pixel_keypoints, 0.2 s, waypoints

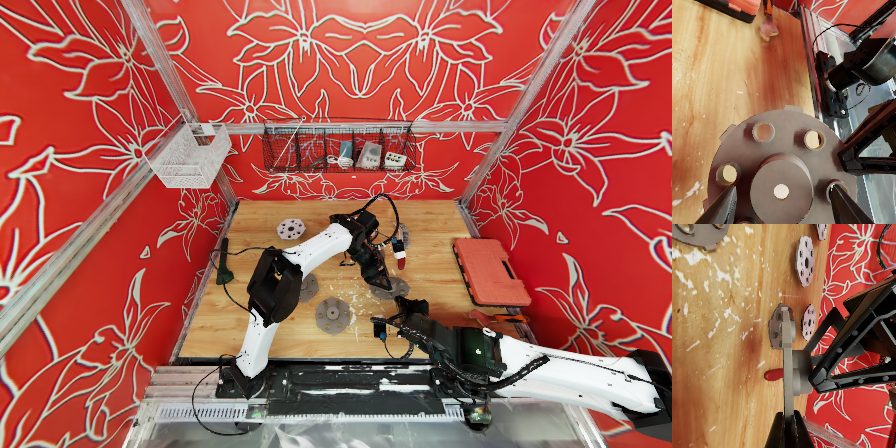R 184 222 638, -26 -29 92, -13 -93 -33, 6. L 157 175 687, 66 72 22, -8 36 -93, 61. Camera 791, -1 -64 -76

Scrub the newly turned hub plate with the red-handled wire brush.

R589658496563615493563608497 L526544500552597494548572506
